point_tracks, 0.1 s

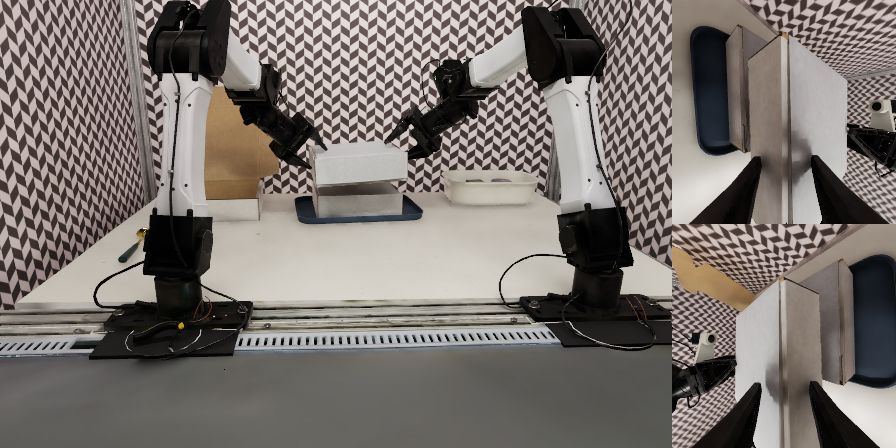R 141 -175 1116, -72 45 53, 66 70 29, 48. L -49 -156 1096, 64 44 63, 67 -73 -16, 49. Camera 340, 0 -95 -30
0: (439.8, 119.3, 1.051)
1: (387.6, 137.6, 1.106)
2: (405.8, 159.5, 1.125)
10: (277.0, 125.2, 1.021)
11: (324.5, 144.0, 1.091)
12: (304.7, 166.7, 1.102)

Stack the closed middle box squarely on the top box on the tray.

0: (427.2, 115.2, 1.082)
1: (373.8, 129.5, 1.115)
2: (388.9, 152.6, 1.141)
10: (288.6, 115.7, 1.051)
11: (338.8, 128.5, 1.108)
12: (322.2, 152.6, 1.127)
